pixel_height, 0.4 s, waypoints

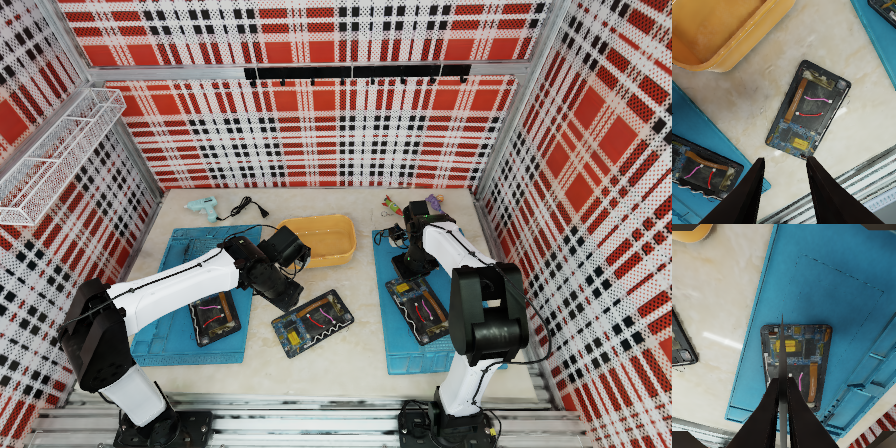R 177 786 477, -5 99 12, 92 0 38, 8. L -133 743 398, 15 97 20, 81 0 -58, 43. Camera 873, -1 76 65, 100 2 0

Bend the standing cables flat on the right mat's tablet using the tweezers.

R405283075500500500492 L287297131500500500499
